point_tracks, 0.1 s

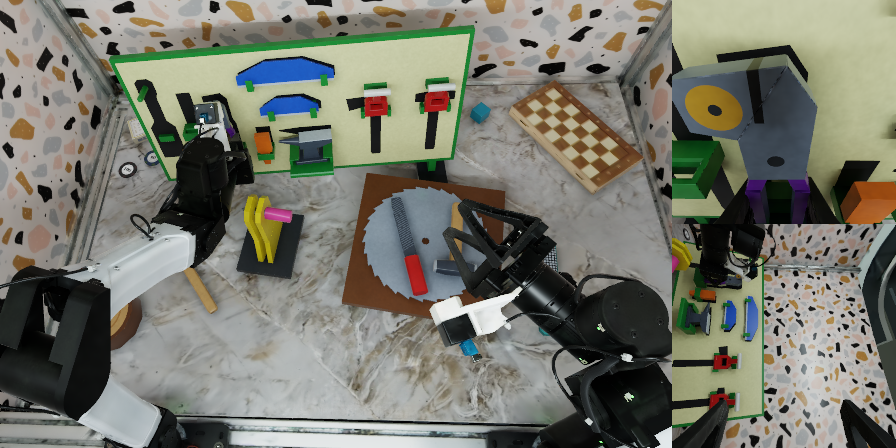R 144 2 562, -71 -66 26, -1 -36 -93, 84. L -192 -147 859, -3 -68 73, 100 -8 -3, 33. Camera 860, -6 -44 -90
0: (546.5, 298.0, 0.531)
1: (451.6, 240.3, 0.611)
2: (472.7, 207.6, 0.514)
10: (216.9, 182.9, 0.771)
11: (241.8, 139.3, 0.858)
12: (211.8, 141.9, 0.859)

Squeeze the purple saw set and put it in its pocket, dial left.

10: (216.9, 182.9, 0.771)
11: (232.4, 140.1, 0.858)
12: (221.1, 141.1, 0.859)
